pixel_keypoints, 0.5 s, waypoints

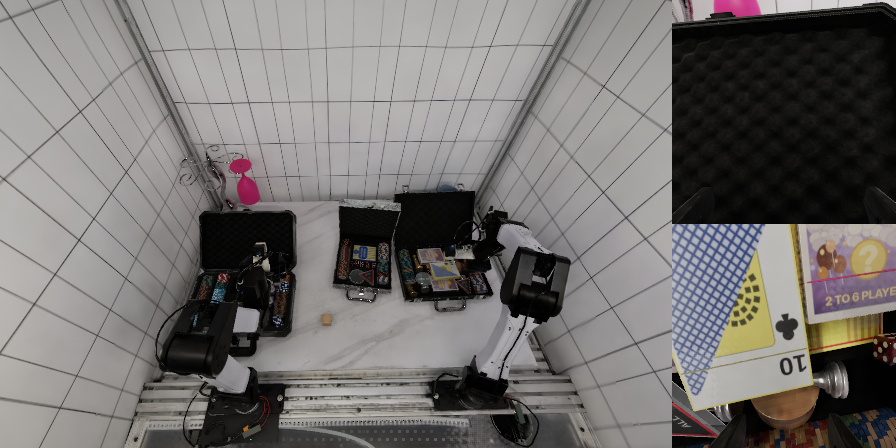R 457 144 970, -17 52 84, 8 -84 54, 51. L -238 111 918, -11 -60 79, 99 -3 11, 93. Camera 888, -1 -64 -77

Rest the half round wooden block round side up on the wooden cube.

R646541515627579510623548515 L426590500
